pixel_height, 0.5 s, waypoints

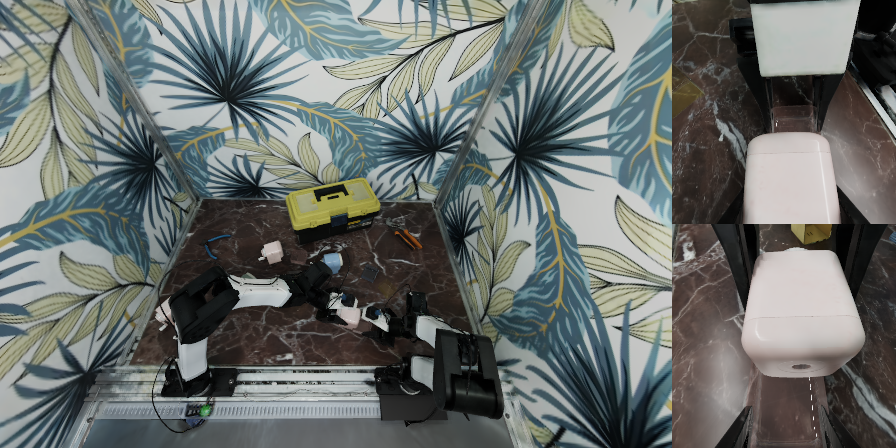R 125 872 255, -77 60 19, 26 2 97, 47. L 53 836 282, 76 61 -21, -27 0 -96, 53. Camera 896, 2 79 62, 100 -2 0

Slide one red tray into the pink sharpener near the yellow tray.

R367325025502501500493 L347315060500499501493
